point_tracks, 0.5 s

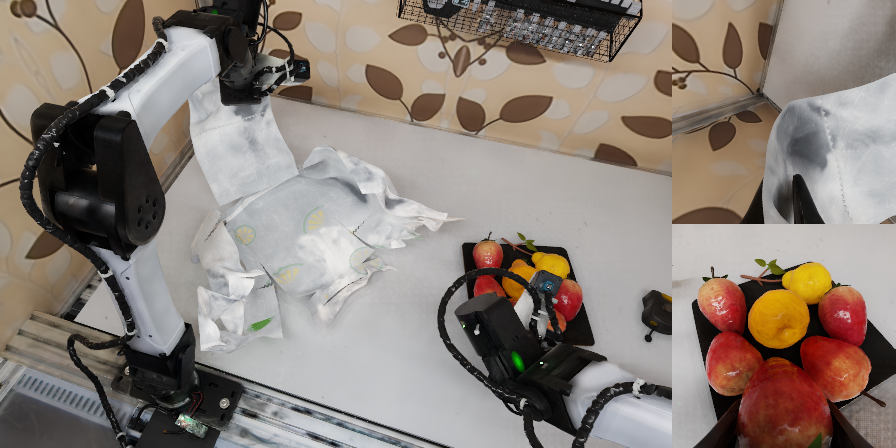R 287 156 691, 39 -19 90, 87 41 -29, 54. L -165 -254 783, -9 -9 99, 7 99 9, 13. Camera 710, 0 -60 -80
0: (513.9, 356.1, 0.583)
1: (492.9, 310.6, 0.702)
2: (538.5, 332.4, 0.680)
10: (235.8, 66.0, 0.664)
11: (246.0, 93.3, 0.785)
12: (244.5, 75.0, 0.782)

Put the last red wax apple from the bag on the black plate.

0: (515.7, 351.3, 0.608)
1: (495.6, 310.8, 0.727)
2: (536.3, 329.0, 0.707)
10: (235.7, 66.1, 0.664)
11: (245.8, 91.4, 0.785)
12: (244.6, 76.9, 0.782)
